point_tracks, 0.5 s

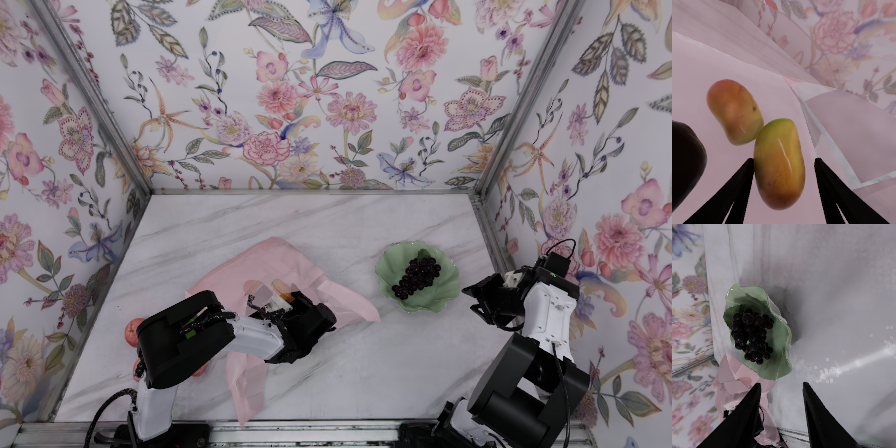R 318 176 838, -38 15 91, 47 88 5, 42. L -134 188 942, -29 -46 84, 74 -66 -11, 62. Camera 884, 1 -64 -77
0: (513.4, 301.2, 0.728)
1: (465.1, 287.1, 0.836)
2: (477.0, 310.1, 0.839)
10: (293.7, 326.8, 0.841)
11: (296.6, 285.2, 0.938)
12: (274.1, 304.9, 0.947)

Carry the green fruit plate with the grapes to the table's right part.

0: (513.4, 301.2, 0.728)
1: (465.0, 287.1, 0.836)
2: (477.0, 310.1, 0.839)
10: (295.2, 363.4, 0.779)
11: (302.3, 313.6, 0.873)
12: (276.8, 332.1, 0.886)
